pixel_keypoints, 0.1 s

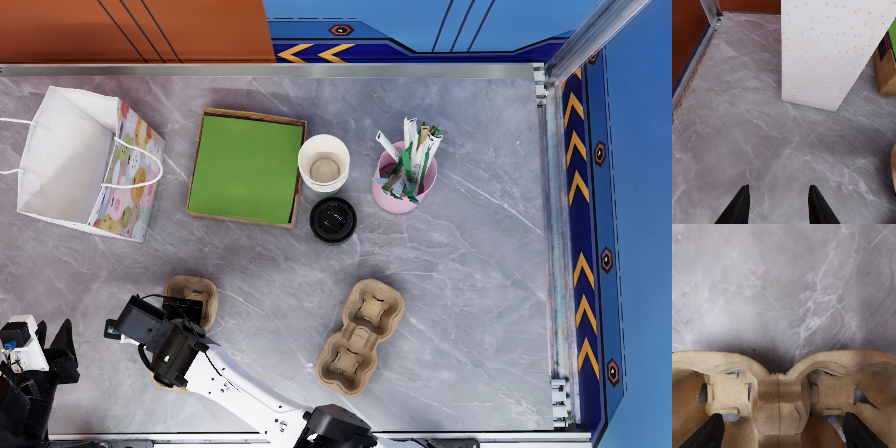R -290 195 1057, -31 8 95, 13 -98 13, 78. L -474 176 984, -6 -73 68, 100 -7 1, 38. Camera 1152, 0 -14 -99

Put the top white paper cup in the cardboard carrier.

R352666453339698459355602458 L200754500240654500202658500
